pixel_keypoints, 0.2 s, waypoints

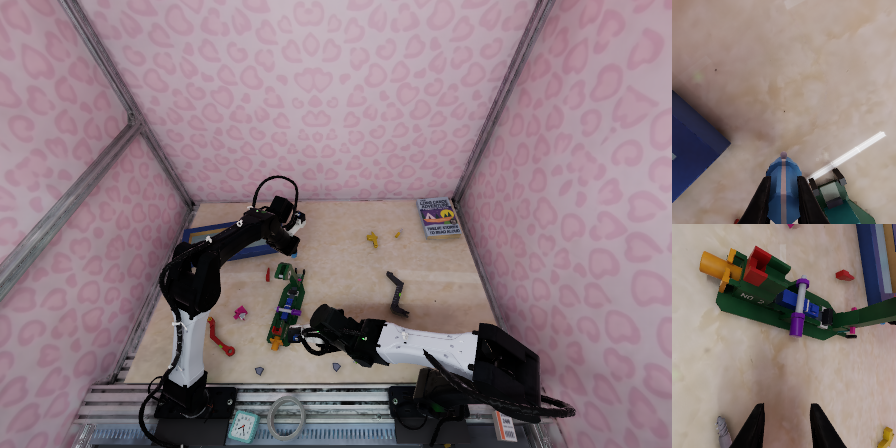R -49 280 788, -47 11 88, -1 -99 12, 33. L -155 91 990, 23 43 88, 84 37 -40, 19. Camera 884, -2 -64 -77

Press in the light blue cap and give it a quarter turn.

R505690460478673461482640452 L417521439440547439435545433
